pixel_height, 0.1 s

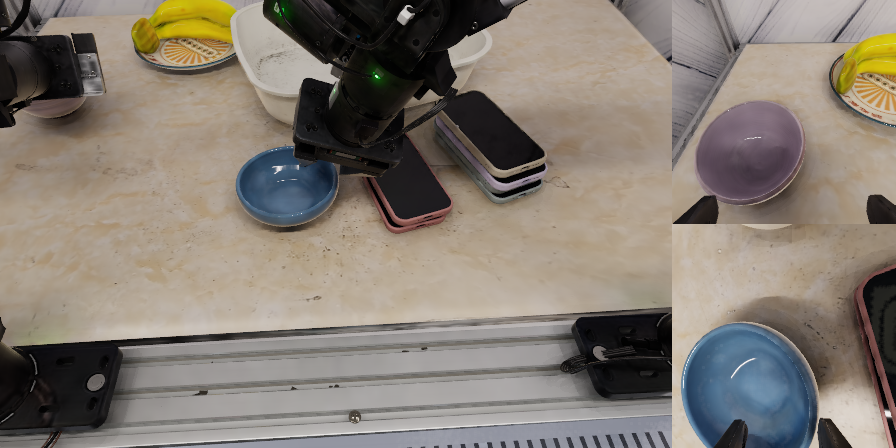R -16 335 375, -32 88 35, 94 33 2, 39. L -365 299 520, -25 44 86, 97 8 23, 87. Camera 410, -1 76 65, 100 2 0

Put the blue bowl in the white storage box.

R324168054501500501501 L050064111
